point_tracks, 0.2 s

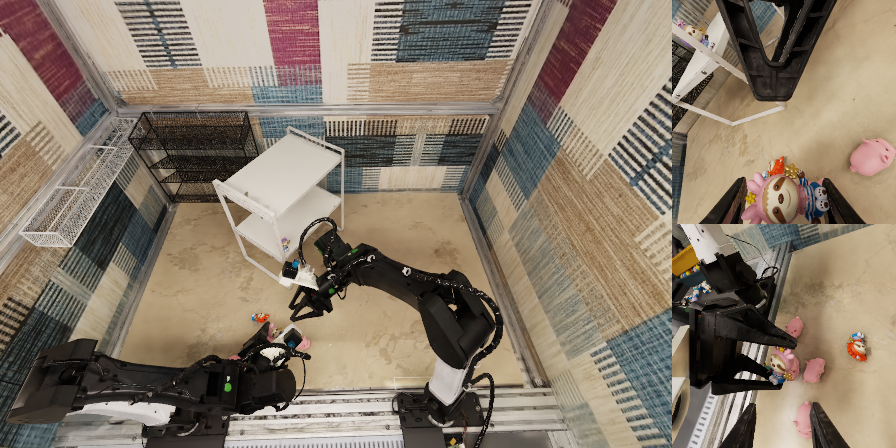R -101 214 768, -77 63 15, -19 -44 88, 39. L -154 276 779, 15 -40 91, 69 70 20, 51. Camera 898, -1 -63 -78
0: (332.1, 281.7, 0.750)
1: (295.8, 319.3, 0.742)
2: (294.0, 302.9, 0.794)
10: (256.6, 374.5, 0.670)
11: (284.9, 343.3, 0.786)
12: (264.2, 325.3, 0.772)

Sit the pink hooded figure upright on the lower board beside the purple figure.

0: (330.3, 287.3, 0.749)
1: (295.2, 326.6, 0.738)
2: (294.0, 310.8, 0.792)
10: (260.2, 374.1, 0.660)
11: (290.3, 341.9, 0.772)
12: (271.3, 324.9, 0.762)
